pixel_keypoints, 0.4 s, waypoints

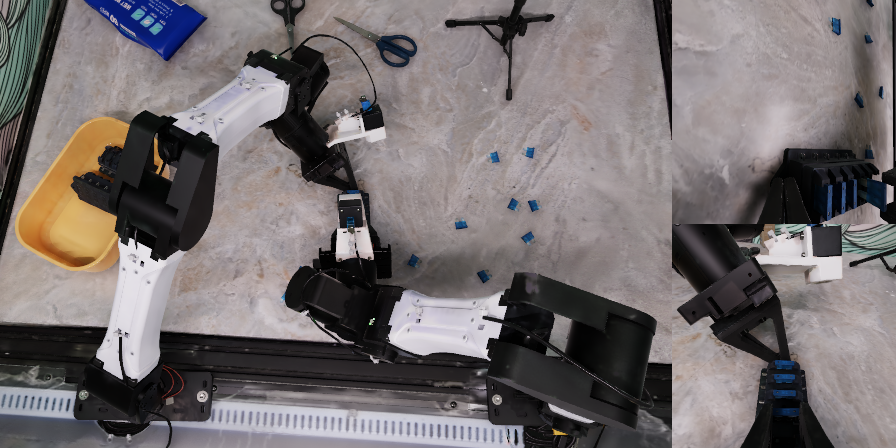R 28 -5 827, 0 -75 67, 100 -6 -7, 17. L 23 -63 888, 61 60 52, 11 59 -80, 0. Camera 845, -3 -31 -95

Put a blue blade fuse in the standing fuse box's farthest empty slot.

R521593506511499506527498507 L466373518510454521507441524
